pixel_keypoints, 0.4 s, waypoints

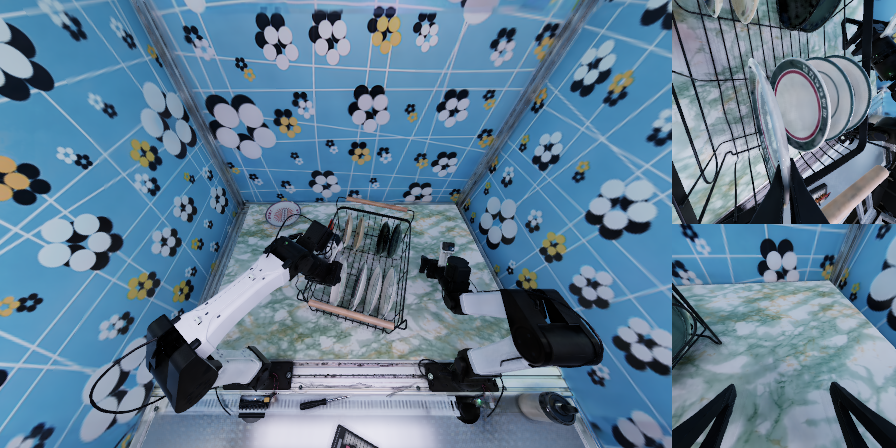R 396 141 832, 13 -37 92, 99 9 -10, 93. L 3 169 640, 50 47 73, 82 1 -57, 6. Camera 798, 0 -64 -77

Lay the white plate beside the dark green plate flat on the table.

R609580500 L448521314487528353483524349
